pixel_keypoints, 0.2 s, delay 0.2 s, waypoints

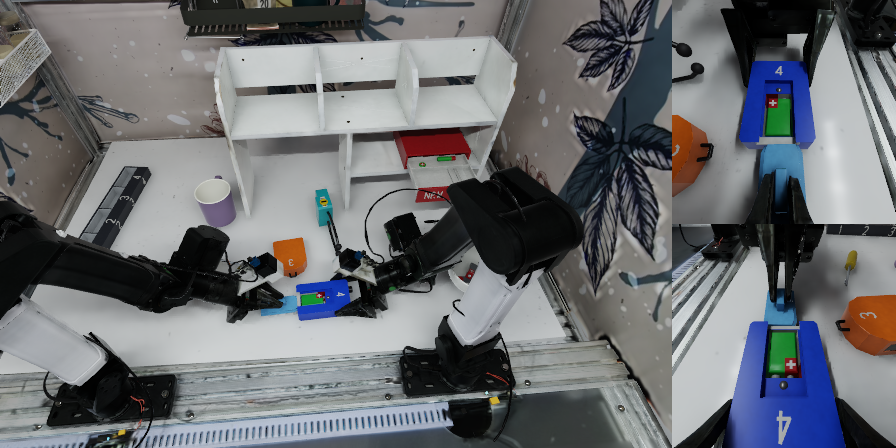R 7 150 782, -88 39 28, -13 -75 65, 70. L -119 154 758, 81 31 49, 13 73 -67, 8. Camera 712, -1 -65 -76

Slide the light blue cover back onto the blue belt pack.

R556577501504623519502593485 L392589500449615503449601495
